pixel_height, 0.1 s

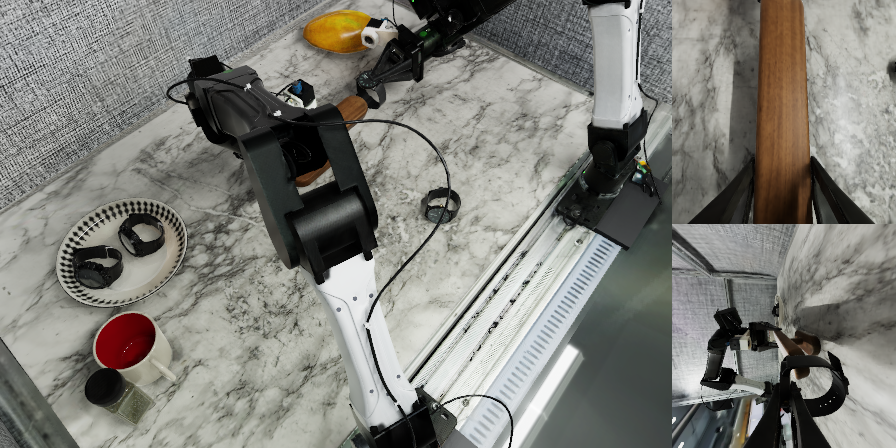R 75 587 732, -80 22 -56, 15 97 16, 9. L -80 615 556, 37 83 42, 75 0 -66, 51. Camera 693, 0 83 56, 100 0 0

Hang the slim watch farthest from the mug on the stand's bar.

R369082105501502499491 L290158077500500500489
